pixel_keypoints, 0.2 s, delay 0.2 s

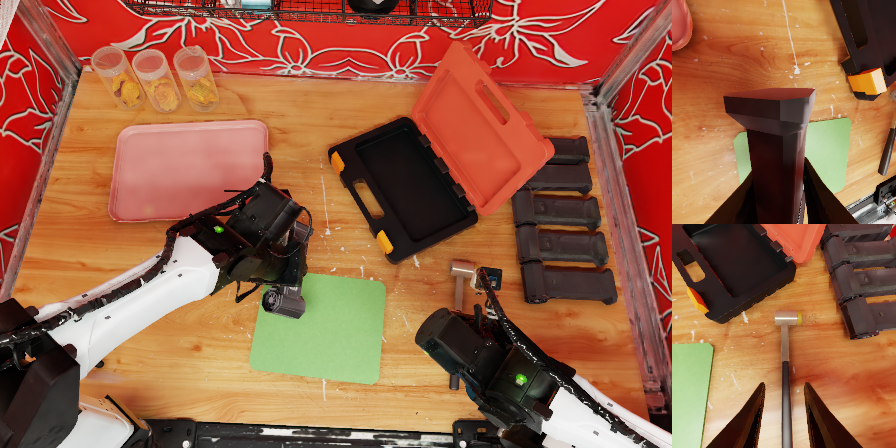R 207 151 780, 11 -25 96, 99 16 -7, 40. L -74 75 819, 30 20 93, 95 3 -31, 39. Camera 852, 2 -41 -91

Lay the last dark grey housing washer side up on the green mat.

R642698500612636500647646500 L442616475490610480464625474
